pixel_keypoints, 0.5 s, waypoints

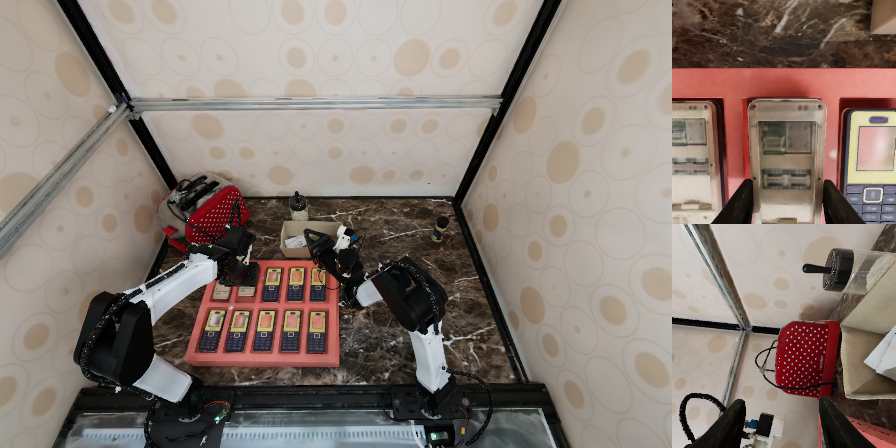R -82 41 907, -65 -62 43, 3 55 83, 56. L -272 168 900, 1 36 93, 100 0 -1, 47. Camera 885, 0 -64 -77

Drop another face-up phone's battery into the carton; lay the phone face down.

R500562517474513522476537523 L399570501421582500403581501
